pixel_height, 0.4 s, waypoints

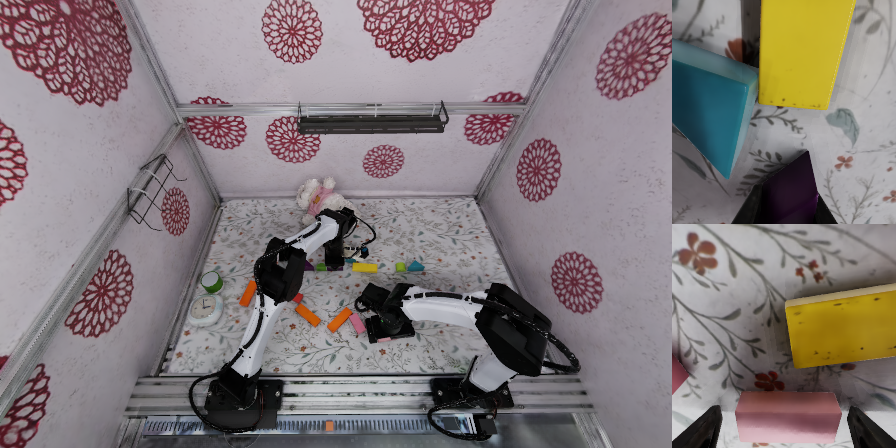R 145 869 284, 0 100 0, 99 0 15, 83. L -14 868 533, 0 100 0, 1 0 -100, 29. Camera 887, -1 77 64, 100 1 0

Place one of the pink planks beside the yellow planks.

R387335021500500500469 L335264023500500500512
